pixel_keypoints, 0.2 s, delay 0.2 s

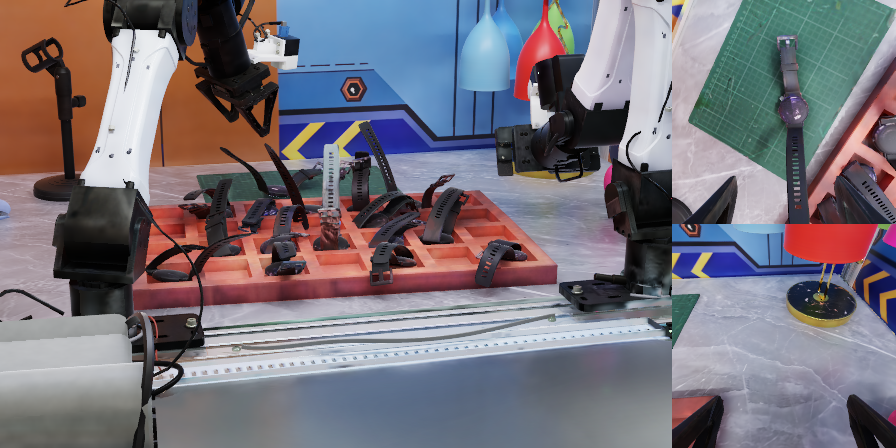R 289 -97 1590, -5 10 99, 100 -6 6, 96. L -128 -150 1600, 22 78 59, 64 34 -69, 75. Camera 471, 0 -95 -30

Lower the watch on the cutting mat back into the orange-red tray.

R720378500660404500739397500 L389259501431381498393356499
